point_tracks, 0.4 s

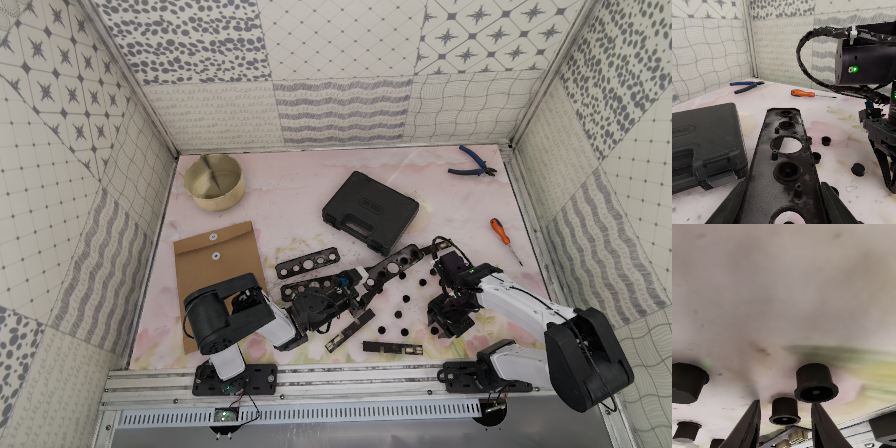R 259 267 948, -21 64 74, 58 69 -44, 35. L 88 136 908, 82 -45 34, 56 72 -40, 49. Camera 977, -2 -51 -86
0: (458.6, 306.1, 0.860)
1: (429.8, 319.9, 0.961)
2: (444.9, 337.5, 0.936)
10: (331.3, 305.3, 0.866)
11: (380.5, 290.7, 0.894)
12: (363.4, 268.4, 0.922)

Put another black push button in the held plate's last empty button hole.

0: (458.4, 305.7, 0.859)
1: (429.2, 318.7, 0.960)
2: (444.5, 336.7, 0.937)
10: (331.3, 305.3, 0.866)
11: (377.5, 286.7, 0.899)
12: (366.3, 272.2, 0.917)
